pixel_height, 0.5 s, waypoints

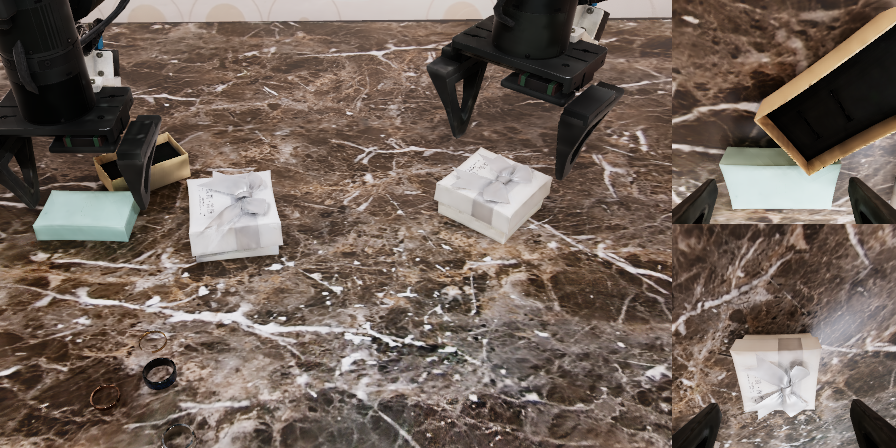R 146 320 484, 0 100 -2, 75 -1 -66, 95. L -221 367 474, 1 100 1, 100 -1 -3, 94. Camera 397, 0 65 76, 100 1 0

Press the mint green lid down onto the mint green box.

R511141077500500500501 L087207019497501501501
